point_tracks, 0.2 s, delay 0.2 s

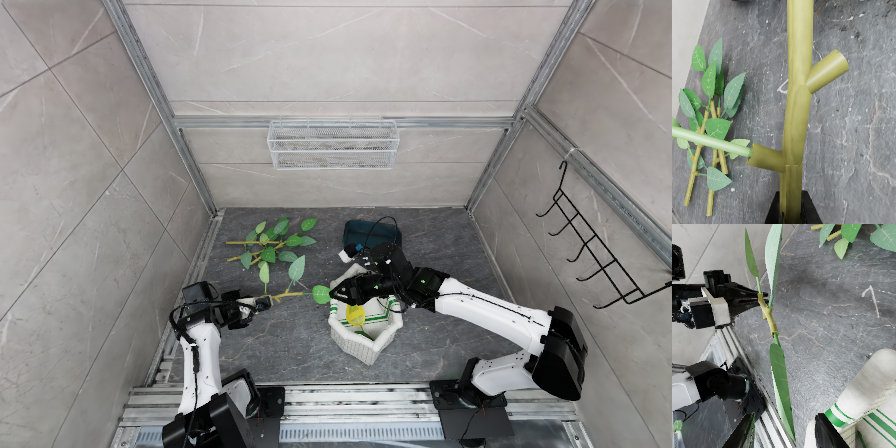R 5 182 729, -84 26 47, 48 -4 88, 37. L -243 231 817, 42 -4 90, 26 96 -8, 9. Camera 902, 1 -65 -76
0: (378.8, 284.9, 0.672)
1: (332.6, 294.8, 0.704)
2: (342.7, 289.3, 0.754)
10: (223.1, 314.4, 0.708)
11: (256.2, 305.6, 0.816)
12: (253.9, 296.2, 0.818)

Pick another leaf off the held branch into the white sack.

0: (365.0, 279.5, 0.690)
1: (322.5, 297.4, 0.715)
2: (332.4, 291.1, 0.767)
10: (223.2, 314.4, 0.708)
11: (255.9, 304.2, 0.816)
12: (254.4, 297.6, 0.817)
